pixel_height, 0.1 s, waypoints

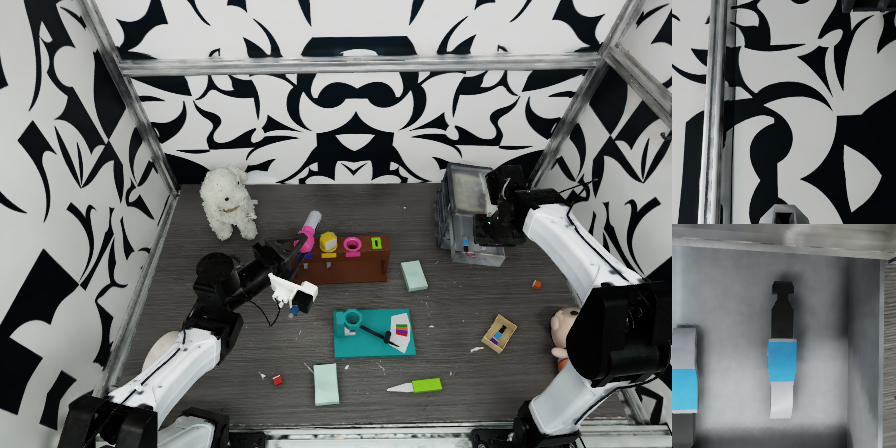R 360 714 535, 15 90 41, 99 -11 -11, 29. L -70 624 447, 75 1 67, -4 100 3, 40. Camera 889, 0 78 63, 100 0 0

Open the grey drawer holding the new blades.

R490233171501500500499 L301246265500500500460
